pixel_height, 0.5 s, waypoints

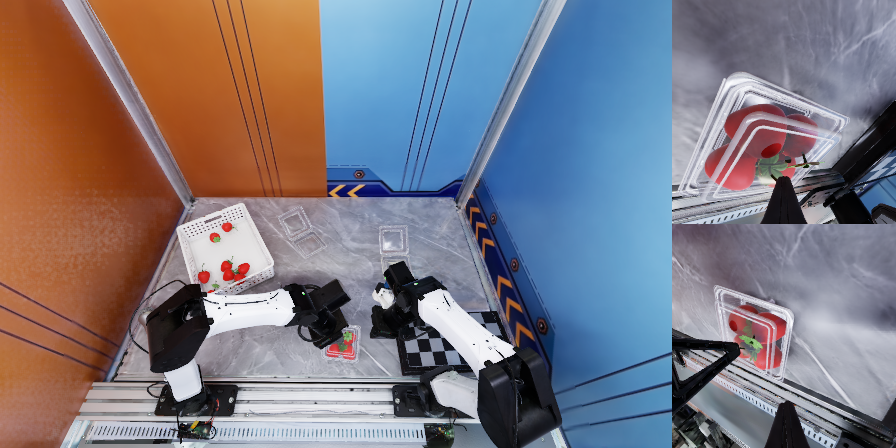R 96 794 276, -48 87 -11, 88 48 1, 0. L 5 828 278, 42 91 -7, 84 -35 42, 0. Camera 892, -1 76 65, 100 1 0

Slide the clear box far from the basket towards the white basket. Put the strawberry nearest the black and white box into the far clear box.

R374334098 L342332109501500497500
